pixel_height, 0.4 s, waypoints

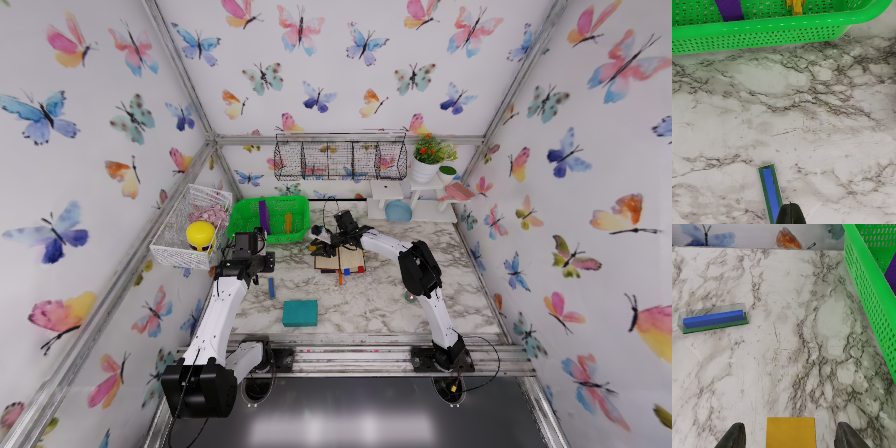R -90 763 501, -88 47 -6, -5 2 100, 45. L -250 693 408, 0 80 60, 100 0 1, 0. Camera 888, 0 77 64, 100 0 0

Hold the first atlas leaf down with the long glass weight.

R315248135498499499501 L266264177493496499514
